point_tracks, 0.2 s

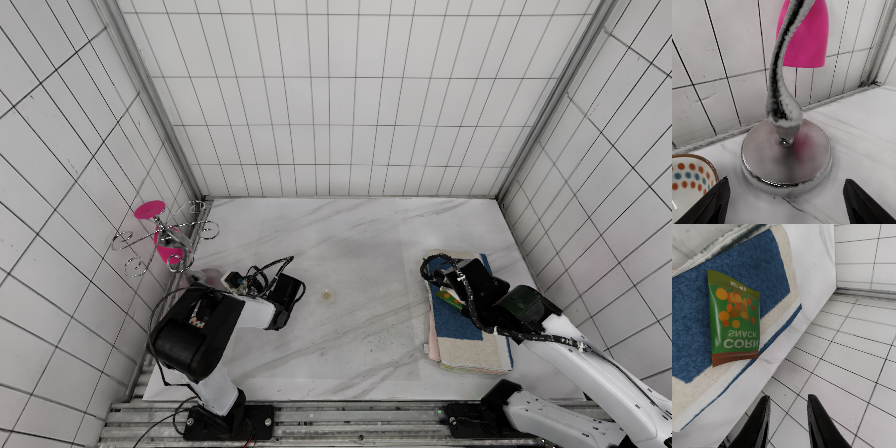R 343 152 741, 38 -7 92, 31 -93 -20, 27. L -296 186 865, -87 -24 43, 47 -67 58, 78. Camera 879, 0 -65 -76
0: (485.4, 304.6, 0.631)
1: (478.6, 297.8, 0.746)
2: (486.7, 279.9, 0.737)
10: (261.5, 307.7, 0.814)
11: (239.1, 278.5, 0.893)
12: (215.3, 306.9, 0.837)

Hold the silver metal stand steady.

0: (485.4, 304.1, 0.630)
1: (478.4, 296.9, 0.745)
2: (486.9, 278.9, 0.735)
10: (261.5, 307.9, 0.814)
11: (239.2, 278.7, 0.894)
12: (215.4, 307.2, 0.837)
